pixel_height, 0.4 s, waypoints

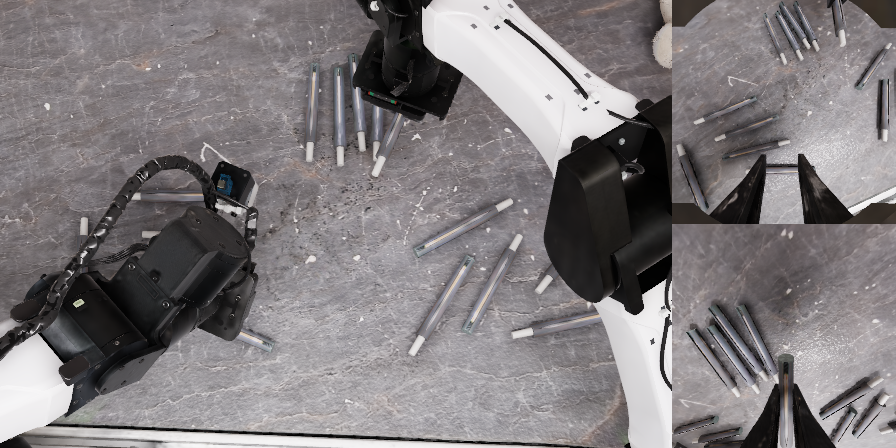R 78 766 410, 2 100 8, 92 1 -38, 13. L -106 732 215, 22 83 50, 92 -1 -40, 35. Camera 838, 0 94 33, 100 0 0

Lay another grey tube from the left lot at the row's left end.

R403081041506460496487 L205296083488587539501
